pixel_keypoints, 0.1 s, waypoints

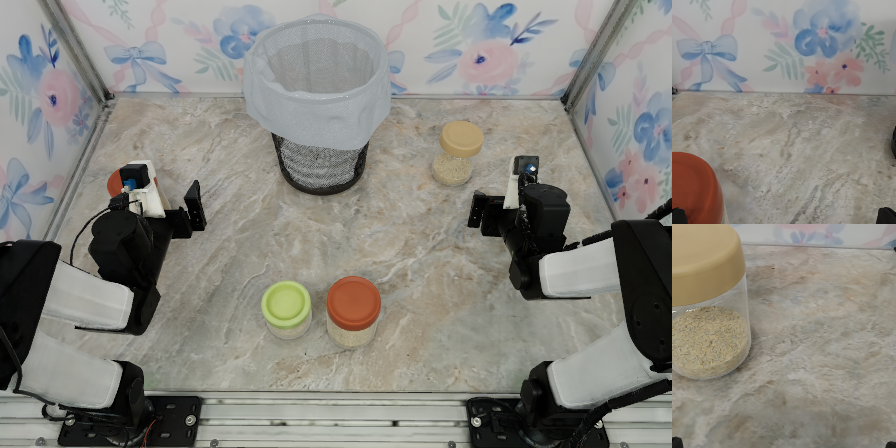R 315 -50 811, 9 -52 85, 100 5 -8, 94. L -293 -63 753, -1 -76 65, 100 -1 0, 94. Camera 714, 0 -56 -83

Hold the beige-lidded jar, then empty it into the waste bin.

R681509499636452497698457494
